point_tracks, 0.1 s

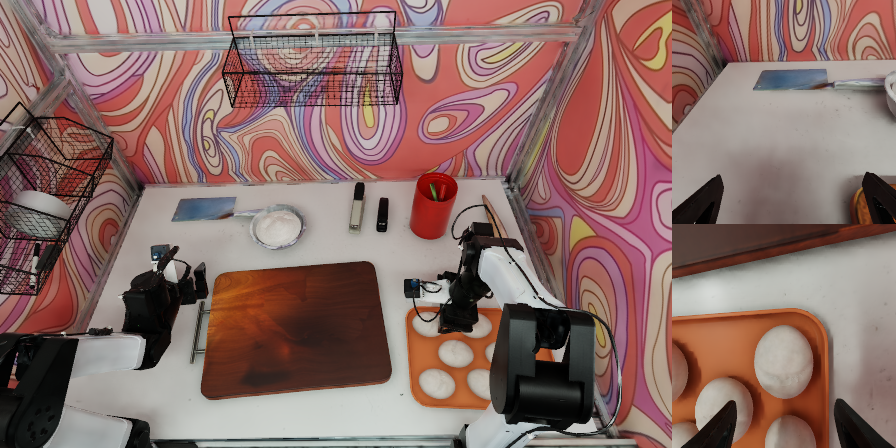R 230 194 844, -22 59 78, 11 -78 62, 73. L -364 108 910, -12 -48 87, 99 -7 10, 99. Camera 854, -4 -63 -78
0: (469.1, 288.1, 0.751)
1: (443.5, 334.2, 0.815)
2: (441.1, 294.7, 0.873)
10: (166.6, 304.2, 0.805)
11: (206.1, 268.4, 0.915)
12: (153.6, 272.4, 0.904)

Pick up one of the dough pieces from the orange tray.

0: (468.9, 288.4, 0.751)
1: (443.3, 334.9, 0.814)
2: (440.7, 296.0, 0.872)
